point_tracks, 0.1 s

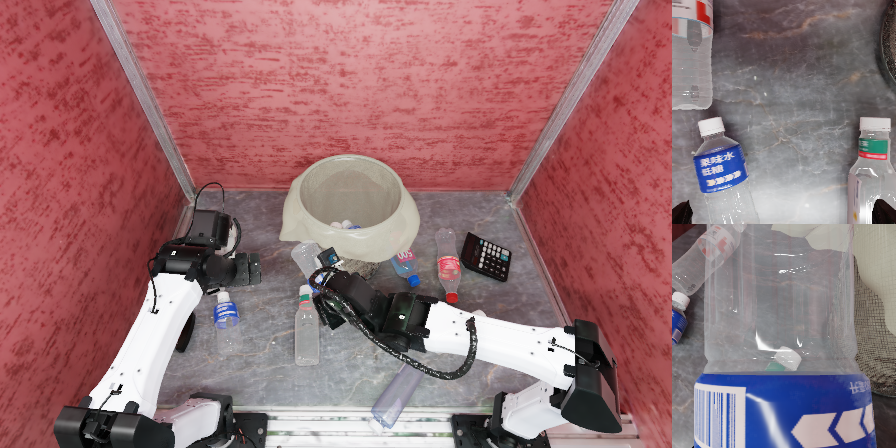R -16 141 728, -45 -13 89, 83 -44 35, 58. L -225 114 771, 4 21 98, 99 -12 -1, 89. Camera 880, 0 -63 -78
0: (356.7, 309.4, 0.622)
1: (313.3, 299.2, 0.714)
2: (343.7, 280.6, 0.742)
10: (217.2, 269.9, 0.654)
11: (261.0, 271.2, 0.770)
12: (213.6, 276.8, 0.772)

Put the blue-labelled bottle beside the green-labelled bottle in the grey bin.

0: (357.0, 294.3, 0.590)
1: (315.5, 276.6, 0.682)
2: (330.8, 267.3, 0.697)
10: (214.5, 278.2, 0.665)
11: (257.4, 281.4, 0.780)
12: (210.0, 287.7, 0.779)
